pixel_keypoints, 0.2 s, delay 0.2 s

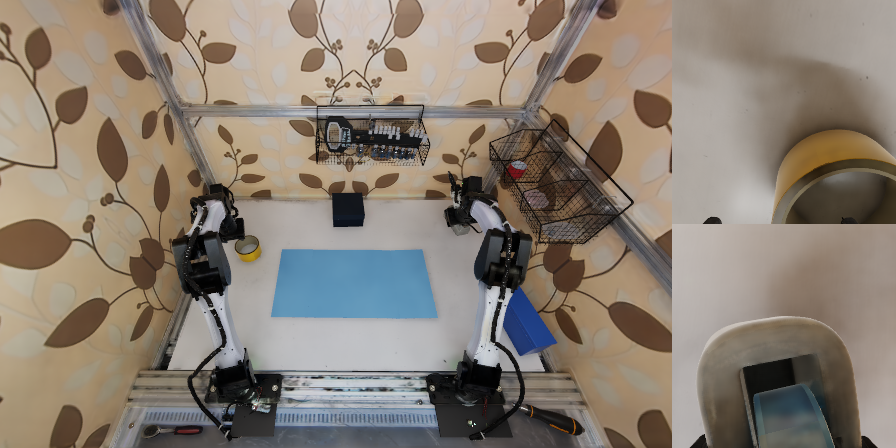R 469 -16 1070, 18 20 96, 97 -17 -15, 62. L -369 54 1006, -8 47 88, 97 -15 17, 50. Camera 881, 0 -64 -76

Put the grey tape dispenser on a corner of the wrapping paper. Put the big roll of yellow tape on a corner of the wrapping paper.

R629482500615495497627492503 L393515528414536522392539525
